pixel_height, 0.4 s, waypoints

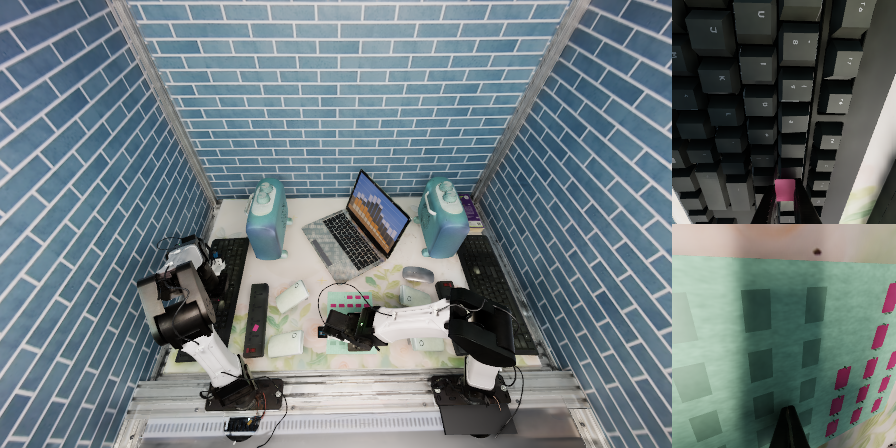R 62 869 302, -3 91 41, -2 -42 91, 0. L -380 841 393, 2 100 -3, 100 -2 8, 10. Camera 884, 0 77 64, 100 0 0

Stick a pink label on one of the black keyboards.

R356331008497499499501 L215294052505494503490
